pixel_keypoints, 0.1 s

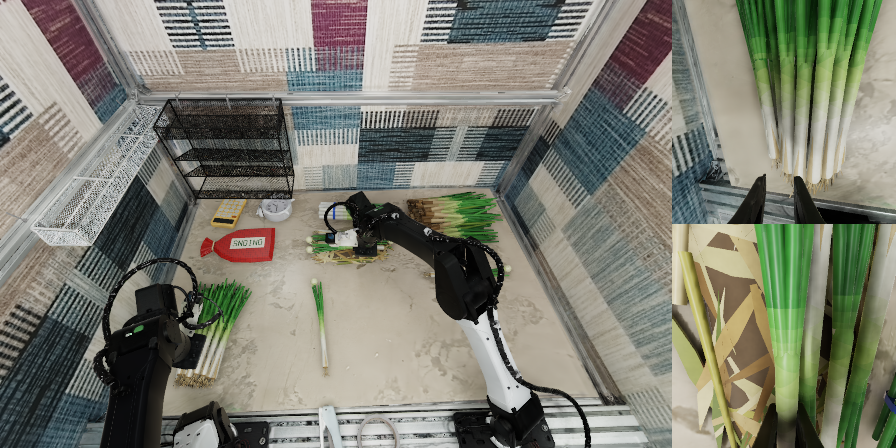R 78 72 934, -10 34 94, 2 -94 34, 13. L -342 285 660, -25 46 85, 96 24 15, 21. Camera 798, -1 -63 -78

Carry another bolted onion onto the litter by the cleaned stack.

R532517497523539499523528496 L336681500360692501337687499
